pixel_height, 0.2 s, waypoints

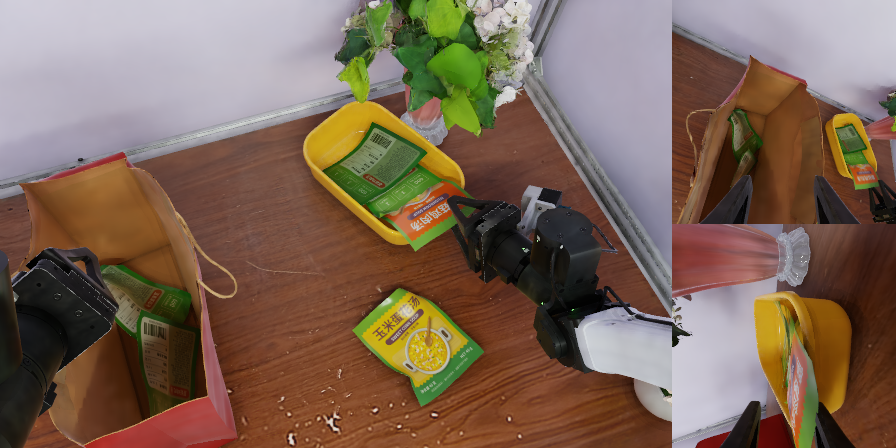R 168 677 364, -51 37 78, 23 93 -29, 39. L -229 422 165, -16 63 76, 78 -38 49, 46. Camera 774, -1 89 46, 100 1 0

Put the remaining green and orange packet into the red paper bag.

R454214088502500504470 L063279352501500500501
